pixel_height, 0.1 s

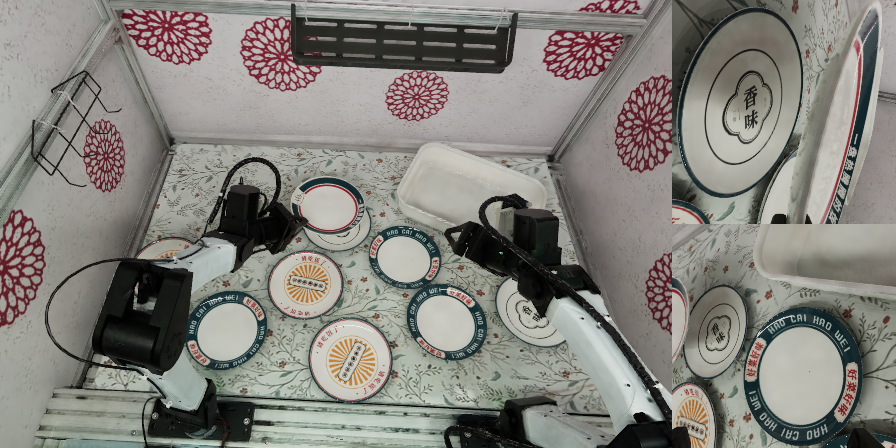R 273 709 435, -37 63 68, 81 57 -9, 71. L -66 786 528, 67 51 54, 40 -86 33, 4. Camera 900, 1 83 56, 100 -2 0

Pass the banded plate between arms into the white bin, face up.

R450237200488492516499 L319231112499515498496
